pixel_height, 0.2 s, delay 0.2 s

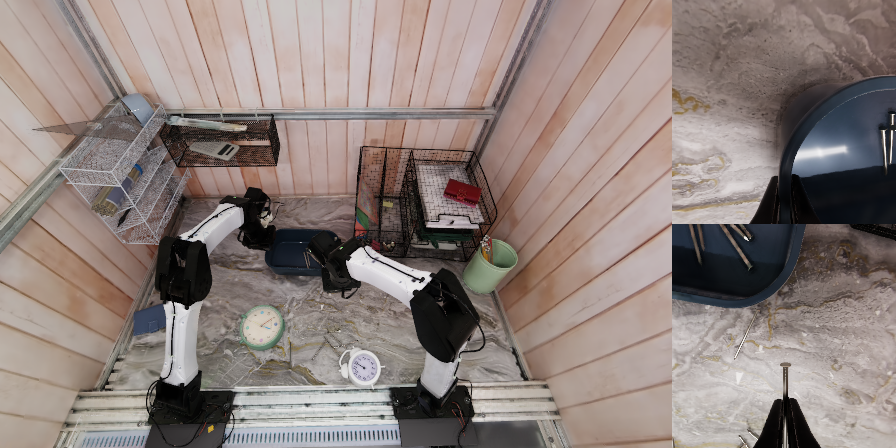R 8 788 413, -1 97 25, 99 -2 13, 2. L -234 827 575, 19 98 12, 98 -18 -5, 5. Camera 882, 0 77 63, 100 1 0

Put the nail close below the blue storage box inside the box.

R332274103502498506498 L269248051499499502495
